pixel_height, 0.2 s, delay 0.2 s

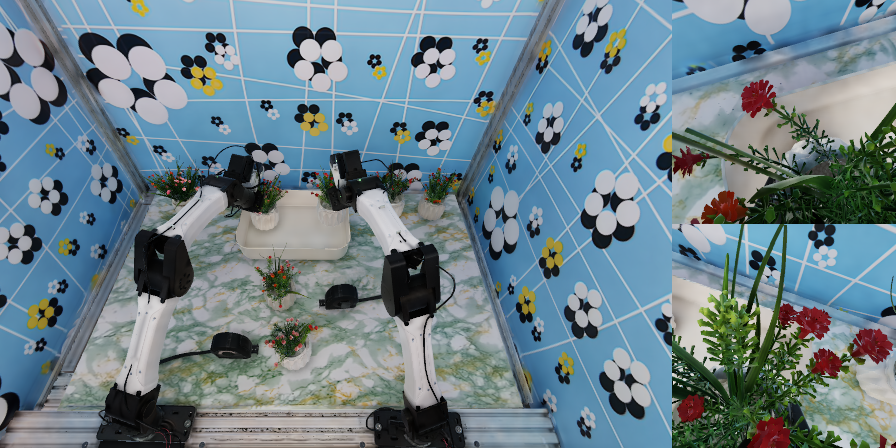R 36 708 667, -16 76 63, 94 -8 34, 13. L -241 787 709, 8 83 55, 96 7 -25, 15. Camera 873, 2 78 62, 100 -3 0

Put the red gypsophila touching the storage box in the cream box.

R338192128508506505487 L256199089507500496485
